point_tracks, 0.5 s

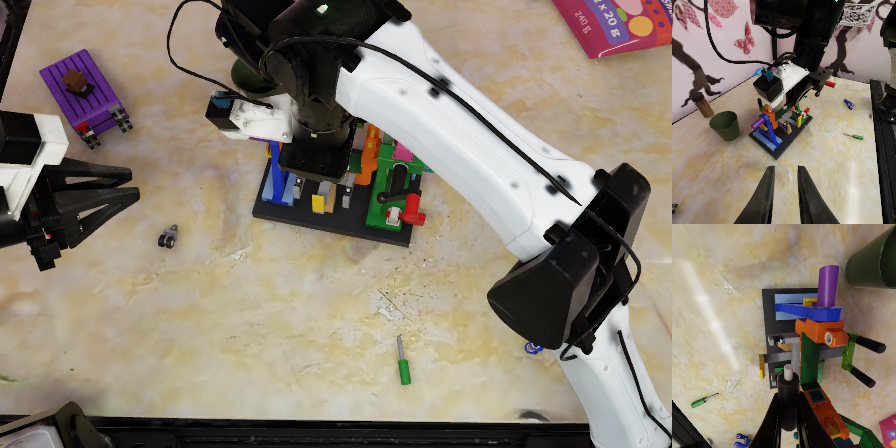R -19 -75 632, -5 26 96, 22 -94 26, 15. L -212 -36 542, 85 -28 44, 45 81 -37, 21. Camera 712, -1 -41 -91
0: (322.1, 110.6, 0.516)
1: (316.2, 172.6, 0.627)
2: (323.1, 144.7, 0.636)
10: (-20.2, 220.7, 0.488)
11: (125.9, 203.8, 0.534)
12: (113.0, 171.0, 0.549)

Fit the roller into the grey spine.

0: (315.3, 128.5, 0.549)
1: (318.7, 181.4, 0.661)
2: (322.4, 166.3, 0.667)
10: (-20.2, 220.5, 0.489)
11: (125.9, 203.9, 0.534)
12: (112.9, 170.8, 0.549)
